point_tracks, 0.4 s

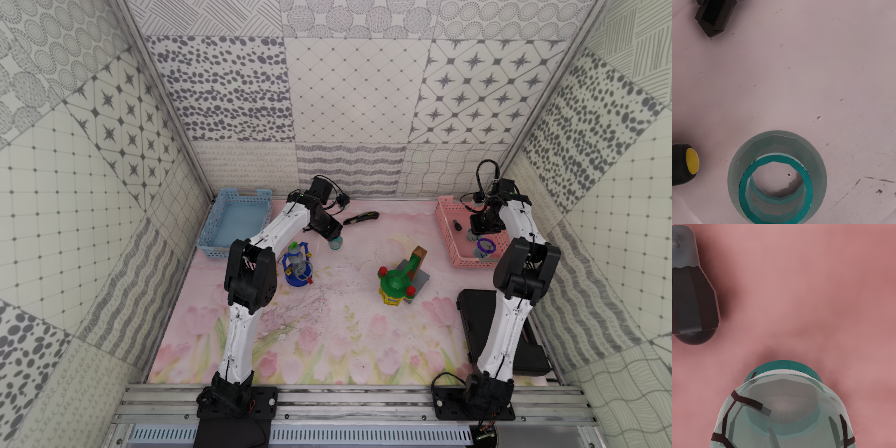R 516 25 1034, 9 35 93, 99 -11 -6, 34. L -14 21 978, 33 30 90, 70 56 -44, 53. Camera 886, 1 -63 -77
0: (492.2, 218.7, 0.922)
1: (470.8, 231.6, 1.036)
2: (486.0, 230.0, 1.033)
10: (318.4, 219.1, 0.870)
11: (339.3, 236.4, 0.962)
12: (324.6, 224.2, 0.994)

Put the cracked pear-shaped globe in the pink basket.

0: (492.2, 218.6, 0.923)
1: (468.6, 231.7, 1.037)
2: (488.2, 229.7, 1.033)
10: (320.7, 220.3, 0.889)
11: (341.2, 236.8, 0.980)
12: (326.5, 224.7, 1.013)
